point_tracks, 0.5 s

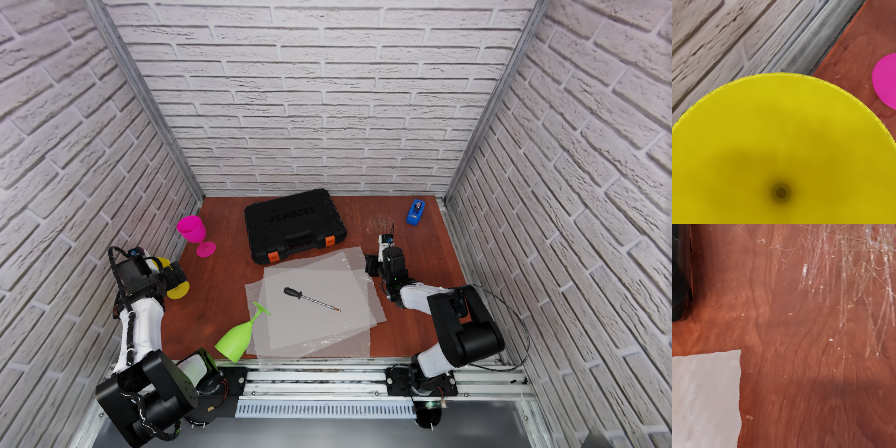R 145 120 953, -20 -30 93, 97 2 22, 61. L -549 169 814, -44 -4 90, 81 -44 38, 94. Camera 891, 1 -63 -78
0: (388.5, 272.4, 0.841)
1: (365.1, 256.9, 0.944)
2: (385.9, 256.8, 0.962)
10: (153.1, 287.8, 0.706)
11: (179.5, 268.7, 0.835)
12: (140.6, 287.6, 0.793)

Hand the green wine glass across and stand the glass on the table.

0: (348.9, 273.0, 0.796)
1: (322.5, 264.1, 0.888)
2: (341.6, 272.2, 0.919)
10: (146.5, 298.2, 0.633)
11: (177.4, 276.2, 0.763)
12: (134.4, 297.6, 0.721)
